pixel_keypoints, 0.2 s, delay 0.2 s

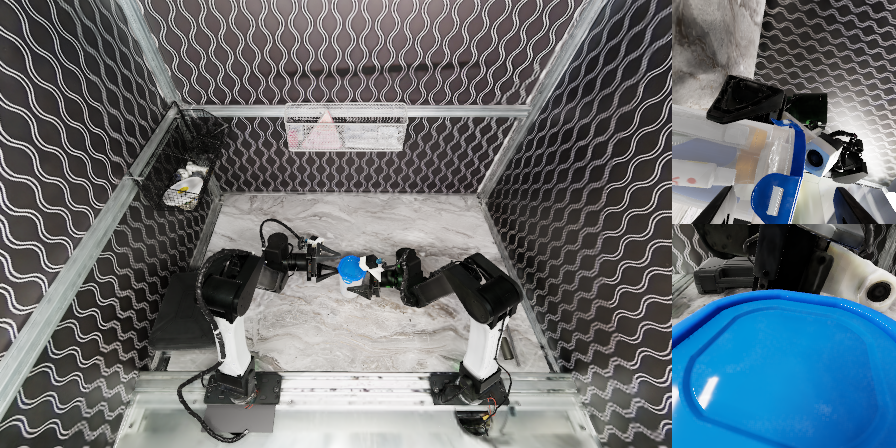R 52 172 891, -97 3 24, 13 -77 62, 74. L 0 120 859, 100 3 3, 4 -80 -60, 63. Camera 886, 0 -63 -78

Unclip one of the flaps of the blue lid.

R553582500515592514516570485 L462560498500553516500566485
